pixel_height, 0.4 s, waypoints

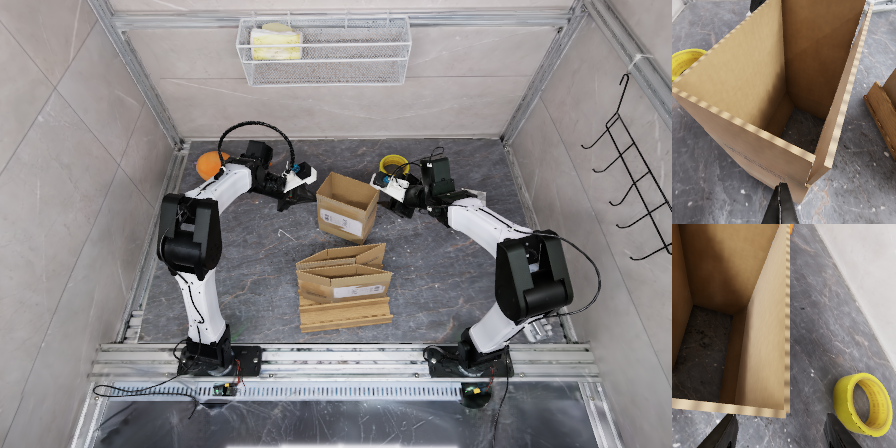R 128 776 556, -61 60 52, 36 -37 86, 56. L -70 787 550, 86 51 1, 0 1 -100, 0. Camera 922, -1 86 51, 100 1 0

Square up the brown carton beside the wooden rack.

R384193145499503500501 L314202130497498500500
